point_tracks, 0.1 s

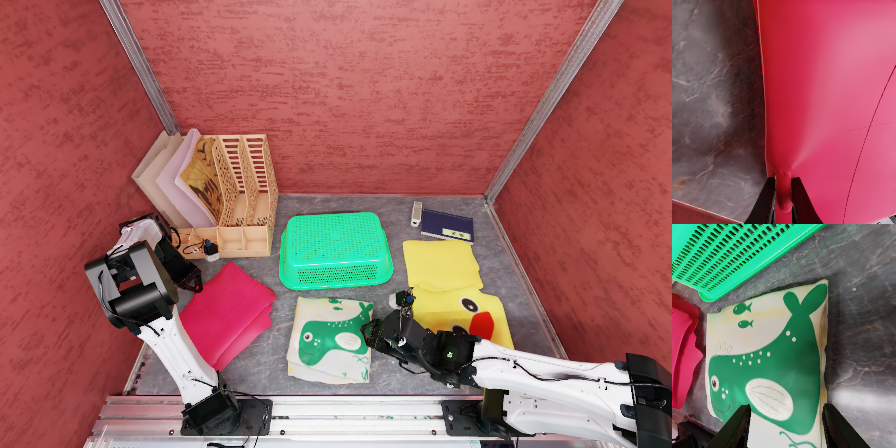R 94 276 691, -47 12 88, 81 45 37, 47. L -413 191 809, 24 74 63, 78 24 -57, 9. Camera 797, 1 -63 -77
0: (405.3, 345.4, 0.586)
1: (362.6, 328.4, 0.678)
2: (382.6, 336.3, 0.703)
10: (172.4, 262.0, 0.733)
11: (199.7, 290.0, 0.800)
12: (194.9, 286.3, 0.817)

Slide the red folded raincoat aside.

0: (405.3, 345.5, 0.586)
1: (362.5, 328.5, 0.678)
2: (382.6, 336.4, 0.703)
10: (166.9, 263.6, 0.715)
11: (193.8, 290.7, 0.789)
12: (190.0, 288.2, 0.799)
